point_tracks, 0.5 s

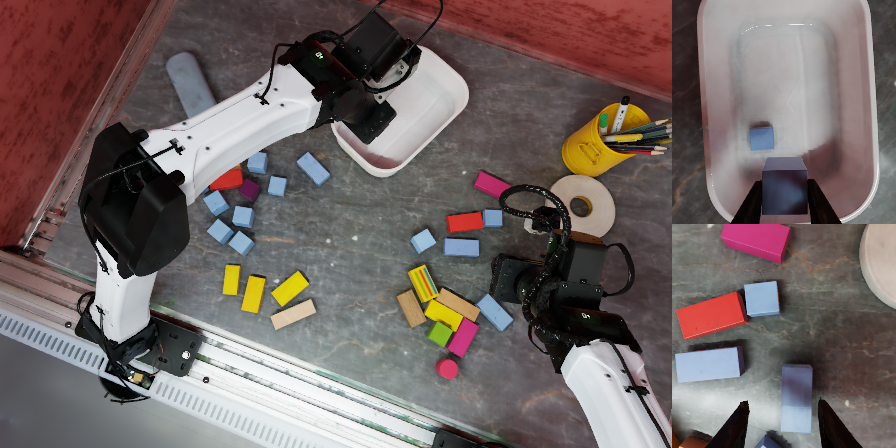R 291 69 735, 4 -23 97, 99 16 0, 46. L 59 -179 734, 32 -5 95, 66 73 -18, 29. Camera 786, 1 -22 -97
0: (541.4, 293.5, 0.619)
1: (492.0, 262.7, 0.735)
2: (531.1, 269.2, 0.735)
10: (350.8, 100.6, 0.621)
11: (382.0, 126.0, 0.729)
12: (361.9, 105.8, 0.738)

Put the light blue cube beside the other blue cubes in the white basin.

0: (544.5, 299.0, 0.620)
1: (496.8, 266.2, 0.737)
2: (536.4, 273.5, 0.736)
10: (356.0, 95.2, 0.615)
11: (383.8, 114.9, 0.725)
12: (367.1, 99.8, 0.731)
